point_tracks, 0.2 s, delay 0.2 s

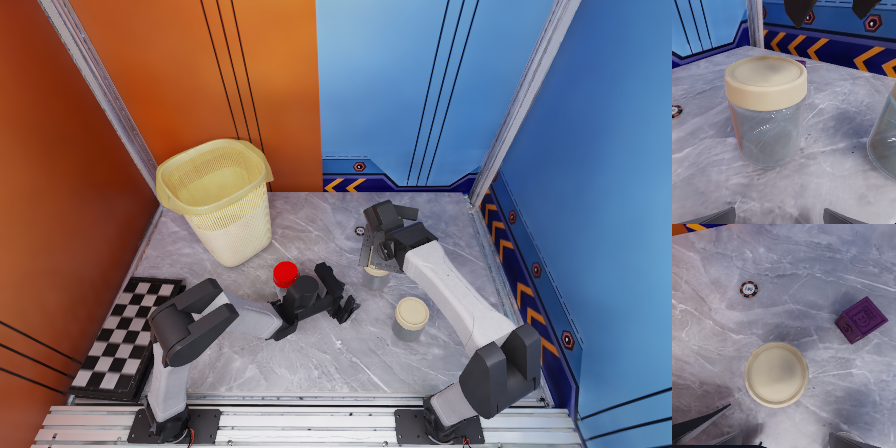R 120 109 828, 7 10 99, 98 18 -9, 74. L 38 207 933, 81 -20 55, 54 65 -54, 74. Camera 881, 0 -64 -77
0: (387.1, 268.7, 0.709)
1: (365.0, 263.6, 0.832)
2: (401.8, 270.8, 0.823)
10: (313.7, 311.4, 0.867)
11: (358.7, 309.5, 0.908)
12: (340.3, 284.2, 0.959)

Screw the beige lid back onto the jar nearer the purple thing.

0: (391.2, 271.0, 0.694)
1: (368.9, 267.6, 0.818)
2: (406.7, 274.1, 0.807)
10: (315.9, 306.0, 0.857)
11: (362.3, 301.6, 0.890)
12: (343.3, 276.2, 0.941)
